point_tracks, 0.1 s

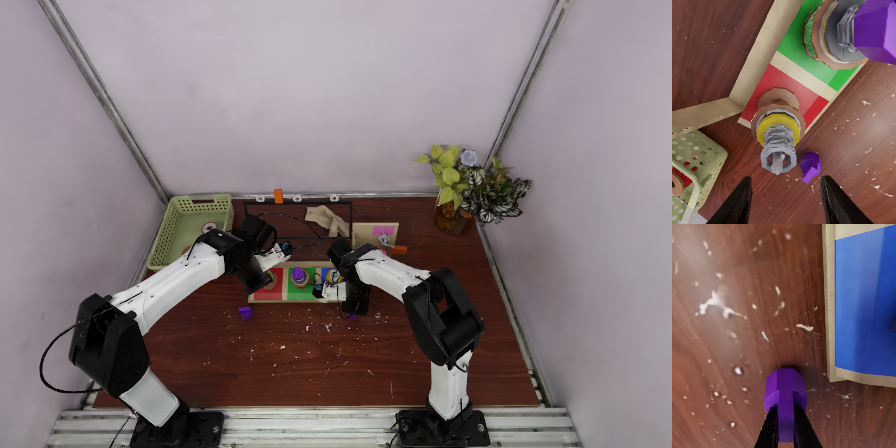R 54 235 910, 1 63 78, 17 -77 62, 8. L -209 140 867, 1 36 93, 54 78 -31, 49. Camera 900, -1 -63 -77
0: (357.2, 287.5, 0.817)
1: (354.7, 312.9, 0.902)
2: (356.0, 303.6, 0.919)
10: (245.5, 265.4, 0.755)
11: (263.6, 287.4, 0.856)
12: (251.5, 265.9, 0.878)

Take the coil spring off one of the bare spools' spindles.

0: (357.2, 287.5, 0.817)
1: (354.9, 311.5, 0.904)
2: (355.8, 304.9, 0.917)
10: (248.1, 263.9, 0.768)
11: (266.5, 284.2, 0.871)
12: (253.6, 263.1, 0.891)
